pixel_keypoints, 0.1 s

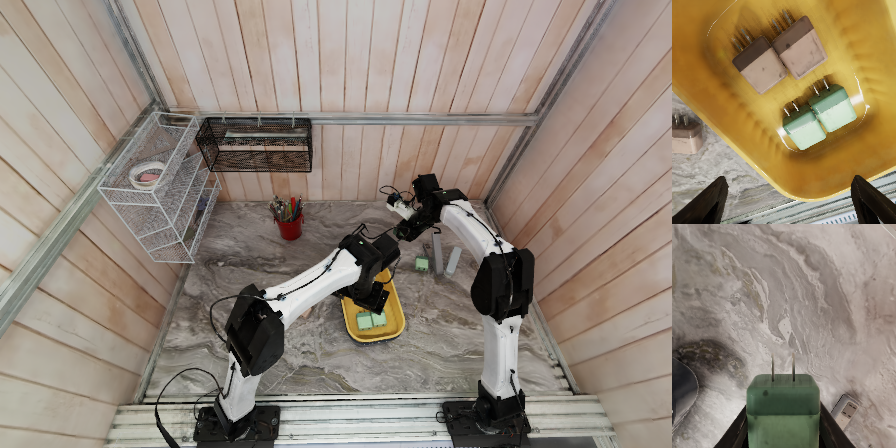R 219 27 953, -27 35 90, 73 -53 43, 42. L 63 209 784, 5 60 80, 90 32 -29, 89. Camera 880, 0 -63 -77

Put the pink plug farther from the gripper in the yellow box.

R582501443562522462567519442 L490574504507624492484584516
